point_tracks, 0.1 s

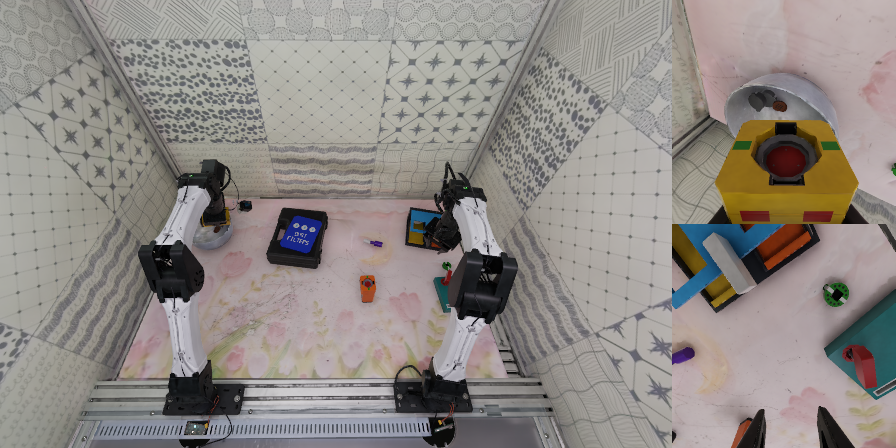R 318 75 886, -3 59 81, 72 58 -39, 37. L -412 -26 945, -32 33 89, 20 94 -28, 52. Camera 878, 1 -63 -78
0: (448.4, 225.5, 0.789)
1: (427.4, 241.9, 0.898)
2: (442.6, 252.7, 0.875)
10: (212.9, 202.6, 0.838)
11: (216.5, 226.4, 0.935)
12: (214.8, 206.8, 0.955)

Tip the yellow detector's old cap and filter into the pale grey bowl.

0: (436.4, 222.0, 0.819)
1: (414.9, 238.2, 0.925)
2: (426.7, 251.4, 0.898)
10: (218.3, 201.8, 0.803)
11: (224.4, 225.3, 0.903)
12: (224.8, 208.3, 0.923)
